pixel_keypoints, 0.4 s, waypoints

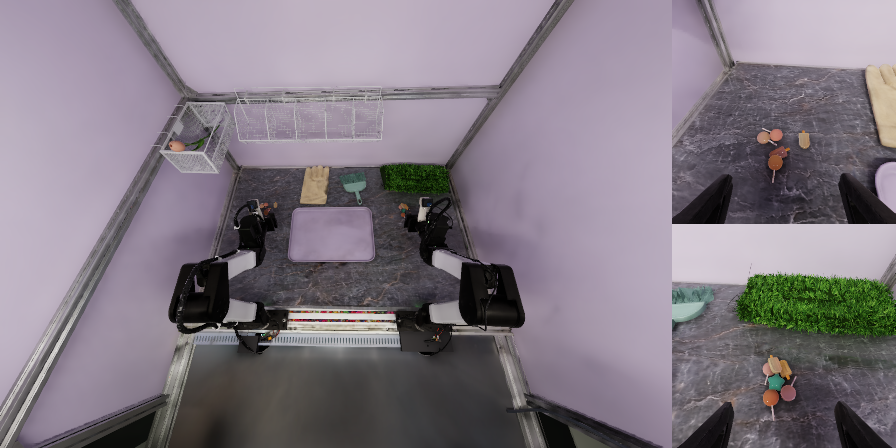R 338 -49 846, 0 -63 78, 100 -5 -3, 76. L -316 -46 857, -16 -64 75, 99 -14 9, 77. Camera 850, -3 -44 -90

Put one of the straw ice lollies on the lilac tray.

R587477514569473539582469540 L424476519437468544424470547
